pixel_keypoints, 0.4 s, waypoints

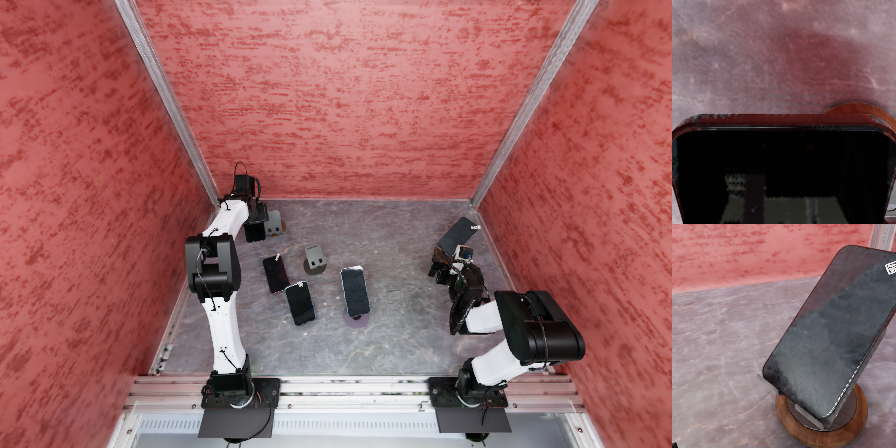R 381 121 907, 15 -57 81, 99 15 -8, 95. L -310 -23 1007, -17 14 97, 97 -17 19, 72. Camera 877, 1 -64 -77

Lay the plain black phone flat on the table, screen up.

R621594500596550500631558500 L394497507415525480393531485
